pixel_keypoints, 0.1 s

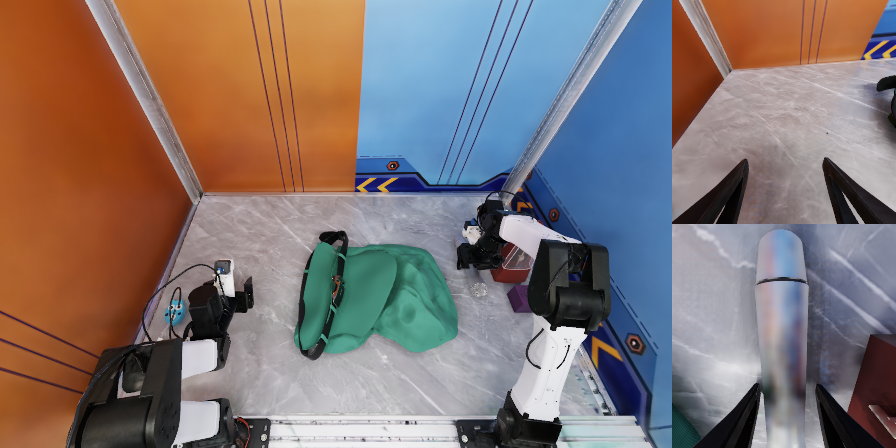R 409 130 908, -1 55 84, 100 1 1, 57. L -276 155 812, -2 -45 89, 100 4 4, 76. Camera 793, 0 -65 -76

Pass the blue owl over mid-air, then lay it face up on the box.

R656529458623555467652555467 L373649473407601477374598478
